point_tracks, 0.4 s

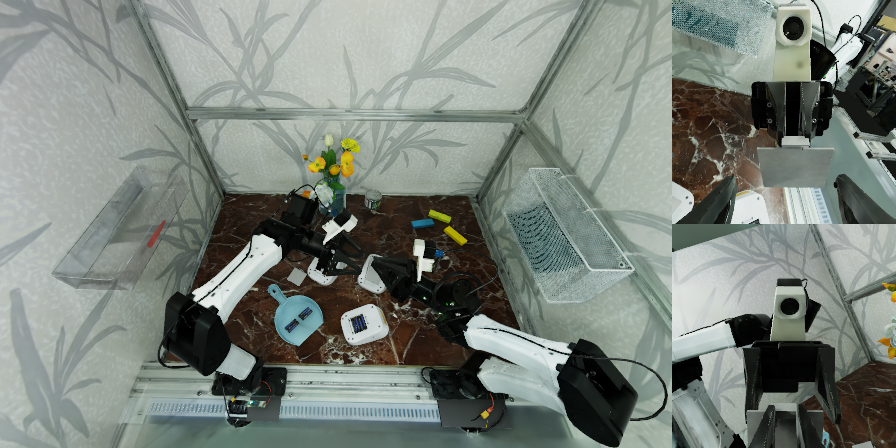R 98 94 650, -87 -50 -2, 22 -42 88, 16. L 53 91 666, 93 37 -3, -20 42 -88, 70. Camera 892, 0 -62 -78
0: (420.7, 288.5, 0.652)
1: (376.5, 267.9, 0.634)
2: (377.8, 259.4, 0.666)
10: (312.1, 243.0, 0.670)
11: (355.1, 272.2, 0.627)
12: (360.0, 252.2, 0.706)

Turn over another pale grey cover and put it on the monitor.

0: (420.1, 288.5, 0.655)
1: (375.9, 267.6, 0.639)
2: (377.2, 260.3, 0.667)
10: (312.1, 243.0, 0.670)
11: (355.1, 272.3, 0.626)
12: (360.0, 252.2, 0.706)
